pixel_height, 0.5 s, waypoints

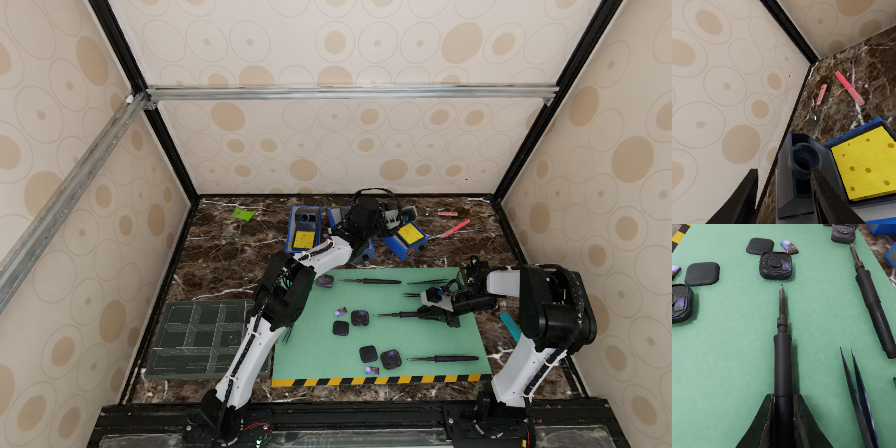R 258 877 391, -80 60 2, -1 -5 100, 14. L 195 741 659, 71 24 67, 36 69 -63, 40. Camera 898, 1 77 63, 100 -1 0

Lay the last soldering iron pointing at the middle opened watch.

R423316018496500501486 L397212153499501500499
